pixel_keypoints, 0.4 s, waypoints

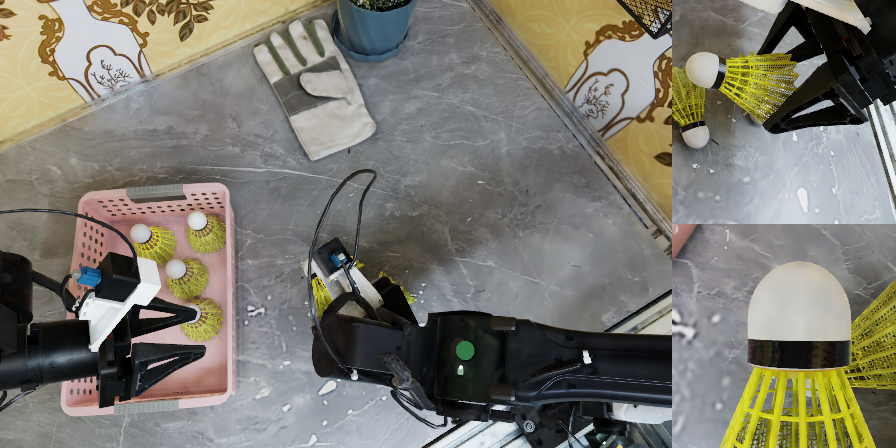R 6 109 642, -42 -13 90, 79 -53 30, 63. L -157 116 536, 87 -3 49, 38 68 -63, 46. Camera 745, 0 -33 -95

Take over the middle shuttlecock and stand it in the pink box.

R560656488470657459502576462 L224664499360681498347601501
